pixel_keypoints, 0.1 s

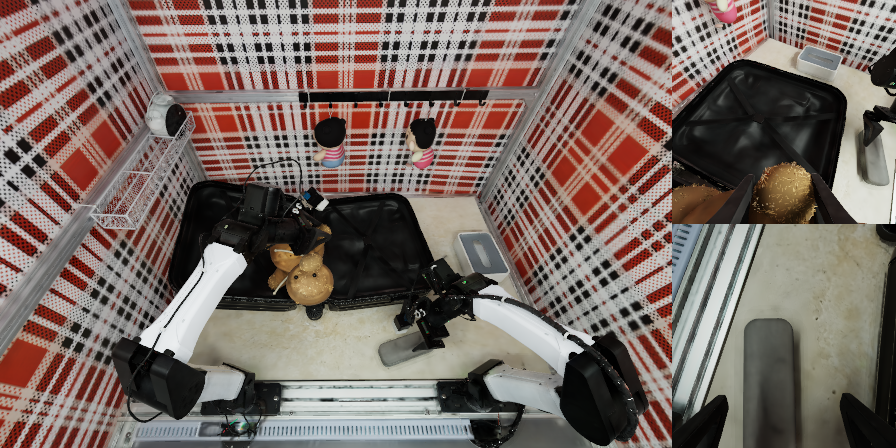R 199 293 767, -50 65 57, -29 -75 60, 85. L -35 19 710, 75 3 66, 49 64 -59, 39. Camera 878, -1 -64 -77

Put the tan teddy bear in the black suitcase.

R606635492586701485566639494 L455493515501502508499493476
